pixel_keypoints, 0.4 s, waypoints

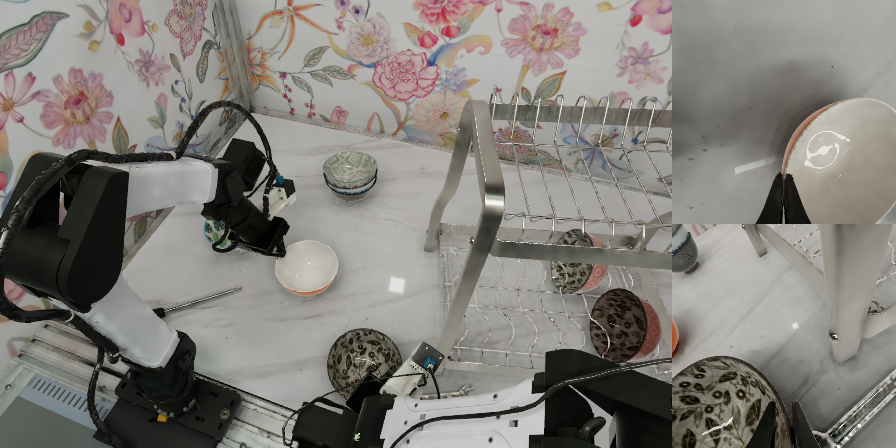R 94 237 673, 27 -23 94, 81 57 -9, 12. L -107 53 819, 40 51 76, 82 18 -55, 3. Camera 717, -2 -65 -76

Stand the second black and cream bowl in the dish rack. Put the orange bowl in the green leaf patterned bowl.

R550785433558701444570713445 L405466453446522459439520456
